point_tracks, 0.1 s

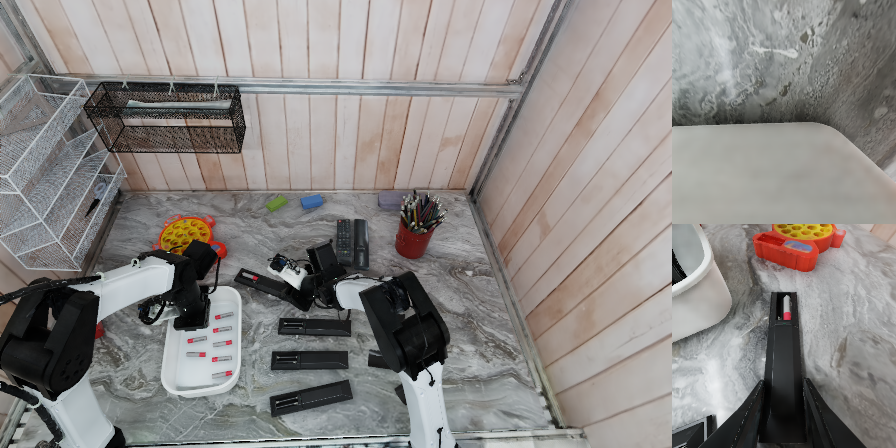R -133 170 971, -73 17 66, 37 -72 60, 40. L -326 240 907, -3 64 77, -11 -76 64, 9. Camera 879, 3 -64 -77
0: (317.2, 286.4, 0.892)
1: (279.6, 299.1, 0.953)
2: (290.0, 280.1, 0.989)
10: (187.8, 299.0, 0.815)
11: (201.9, 317.7, 0.916)
12: (200.5, 328.9, 0.897)

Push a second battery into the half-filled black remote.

0: (317.1, 286.5, 0.892)
1: (280.6, 297.2, 0.957)
2: (288.9, 282.0, 0.985)
10: (185.1, 294.6, 0.799)
11: (199.6, 315.9, 0.897)
12: (198.5, 323.7, 0.884)
